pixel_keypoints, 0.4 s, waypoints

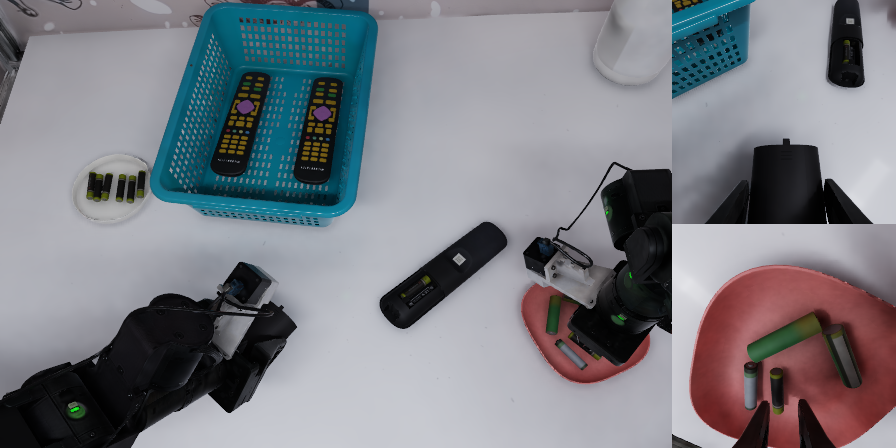R 307 131 697, 4 47 88, 71 -64 31, 19. L -88 124 673, 51 -18 84, 76 56 -34, 50. Camera 724, -3 -47 -88

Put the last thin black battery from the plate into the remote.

R790623529743690525758660523 L348722500445687501404635499
